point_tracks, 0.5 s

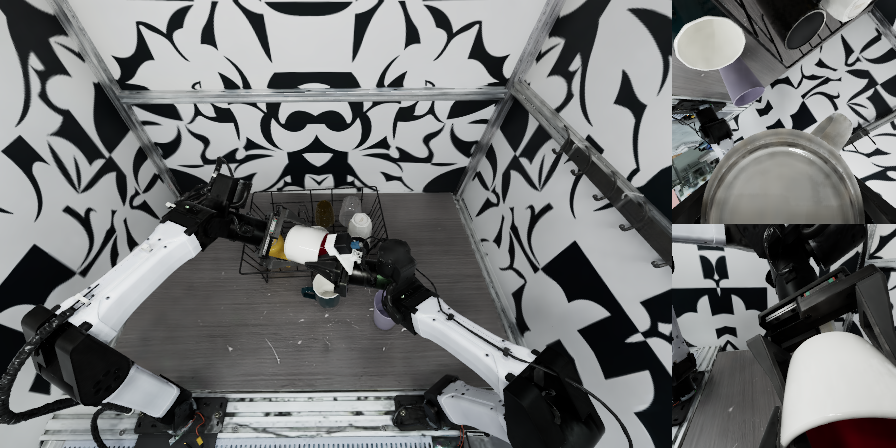R -55 87 598, -98 -15 14, 21 -78 58, 7. L -83 46 628, 87 28 40, 26 -96 10, 86. Camera 802, 1 -62 -78
0: (365.1, 272.9, 0.581)
1: (309.4, 268.8, 0.590)
2: (312.7, 258.0, 0.606)
10: (248.1, 229.9, 0.580)
11: (306.3, 222.1, 0.633)
12: (293.7, 266.2, 0.623)

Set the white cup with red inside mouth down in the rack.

0: (365.2, 273.0, 0.580)
1: (307.8, 273.9, 0.582)
2: (314.3, 252.5, 0.613)
10: (247.7, 229.8, 0.578)
11: (304.7, 226.9, 0.630)
12: (294.8, 261.4, 0.622)
